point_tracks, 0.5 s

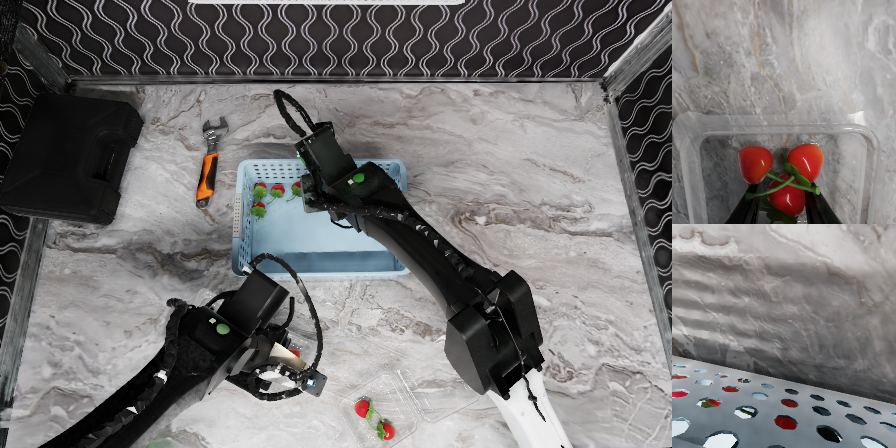R -25 -66 816, -22 -11 97, 97 -14 20, 29. L -102 226 712, 23 42 88, -41 86 -30, 31. Camera 772, 2 -32 -95
0: (336.5, 191.4, 0.700)
1: (310.2, 190.8, 0.811)
2: (335.3, 187.7, 0.821)
10: (244.4, 348.6, 0.607)
11: (267.5, 375.2, 0.705)
12: (281.6, 345.7, 0.720)

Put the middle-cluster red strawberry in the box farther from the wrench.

0: (336.4, 191.8, 0.700)
1: (314.0, 190.7, 0.813)
2: (331.7, 188.5, 0.820)
10: (243.9, 348.1, 0.607)
11: (267.3, 374.4, 0.705)
12: (281.0, 345.5, 0.720)
